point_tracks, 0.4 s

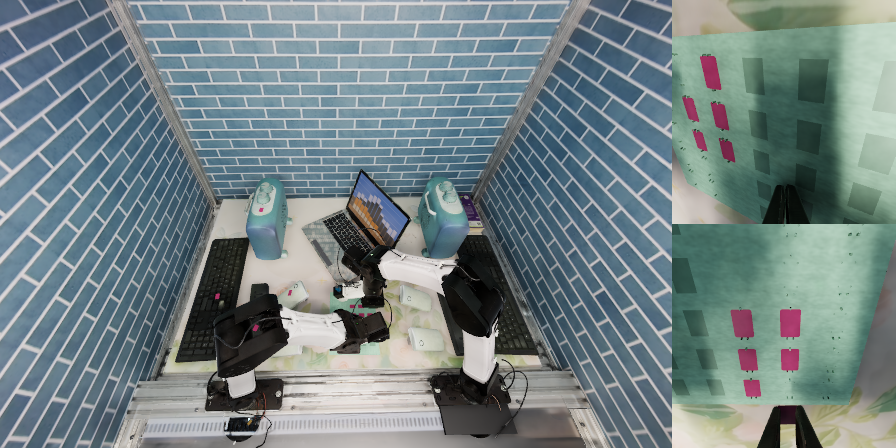R 110 253 891, 2 65 76, 0 -76 65, 11. L 37 331 857, 3 25 97, 1 97 -25, 0. Camera 884, 0 -64 -77
0: (372.9, 284.3, 0.800)
1: (370.3, 306.8, 0.881)
2: (369.5, 297.9, 0.901)
10: (348.5, 335.8, 0.741)
11: (347.9, 333.8, 0.855)
12: (347.8, 326.9, 0.860)

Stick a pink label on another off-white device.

0: (398.0, 277.6, 0.749)
1: (387.0, 301.3, 0.830)
2: (387.5, 295.4, 0.844)
10: (348.0, 337.5, 0.747)
11: (347.2, 337.2, 0.859)
12: (347.1, 330.3, 0.865)
